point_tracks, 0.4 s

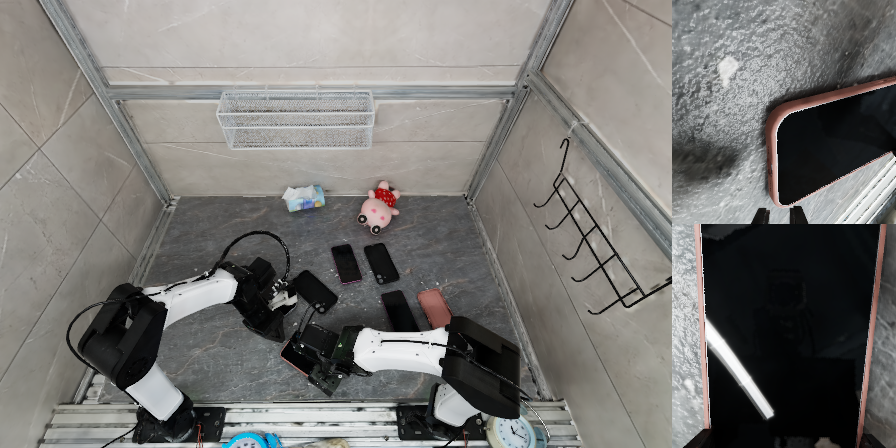R -22 371 813, -20 52 83, 53 -65 54, 66. L -152 301 845, 42 77 48, 72 3 -69, 12. Camera 888, 0 -64 -77
0: (337.2, 361.4, 0.714)
1: (318.1, 384.8, 0.790)
2: (336.5, 354.5, 0.836)
10: (253.9, 308.5, 0.788)
11: (282.3, 339.3, 0.834)
12: (275.0, 335.9, 0.856)

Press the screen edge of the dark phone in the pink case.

0: (331.2, 355.9, 0.705)
1: (313.4, 386.7, 0.774)
2: (337.4, 348.3, 0.832)
10: (253.9, 308.5, 0.788)
11: (282.1, 339.2, 0.834)
12: (275.1, 336.0, 0.856)
